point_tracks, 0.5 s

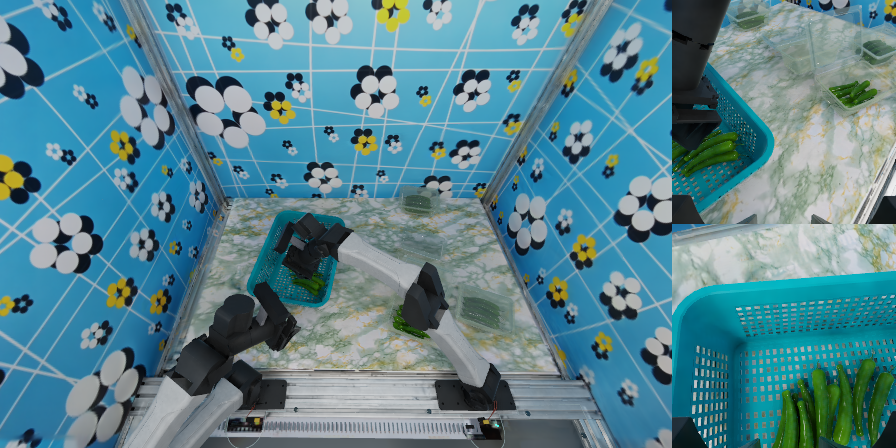R -104 148 875, -59 39 71, 24 -75 61, 48. L -113 255 701, 66 -9 74, 64 59 -50, 44. Camera 875, -1 -64 -77
0: (324.5, 259.1, 0.790)
1: (300.0, 279.6, 0.854)
2: (306.7, 261.4, 0.896)
10: (249.7, 343.0, 0.612)
11: (298.9, 333.4, 0.685)
12: (285.0, 314.2, 0.717)

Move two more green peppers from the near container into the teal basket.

0: (351.6, 259.3, 0.743)
1: (323.4, 282.1, 0.805)
2: (330.5, 261.1, 0.852)
10: (249.7, 342.9, 0.612)
11: (298.9, 333.3, 0.685)
12: (285.0, 314.2, 0.717)
